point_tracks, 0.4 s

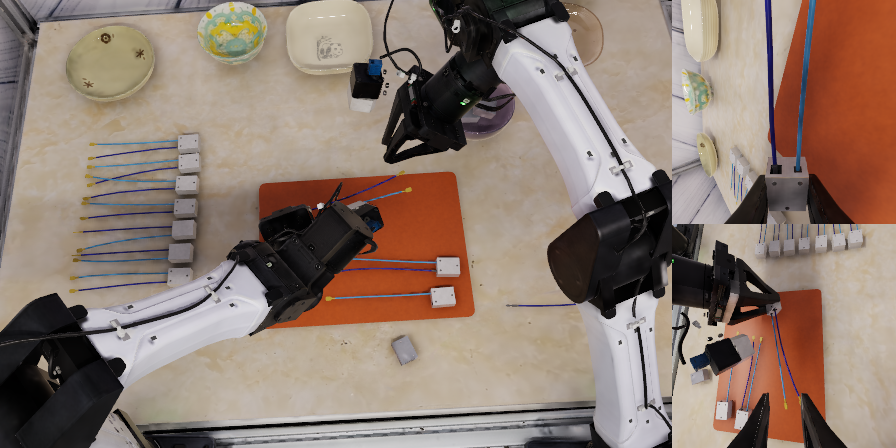R 73 -99 763, -56 48 67, -7 -84 54, 25. L -57 -2 843, -8 -40 91, 33 85 40, 24. Camera 853, -4 -37 -93
0: (458.8, 86.1, 0.683)
1: (395.2, 159.9, 0.751)
2: (390.8, 132.9, 0.775)
10: (296.9, 261.5, 0.733)
11: (300.8, 235.7, 0.852)
12: (289.6, 208.9, 0.834)

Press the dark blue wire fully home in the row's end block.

0: (423.6, 112.3, 0.721)
1: (360.9, 180.9, 0.779)
2: (357.6, 156.0, 0.806)
10: (312.4, 253.3, 0.728)
11: (311.8, 211.4, 0.835)
12: (308.5, 199.1, 0.825)
